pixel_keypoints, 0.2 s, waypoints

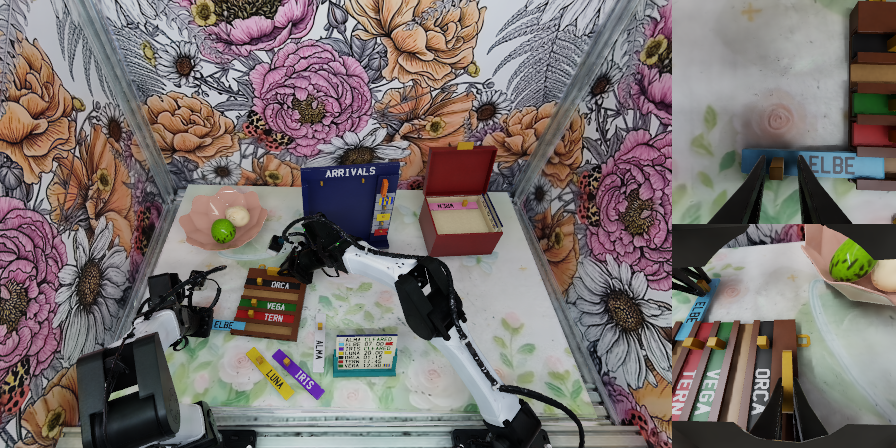R -145 128 1009, -79 34 51, 10 -75 65, 10. L -333 238 919, 2 22 97, 100 9 -4, 29. Camera 887, 2 -65 -76

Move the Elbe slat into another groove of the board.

R480551500446575503448565497 L343645500382645499345641501
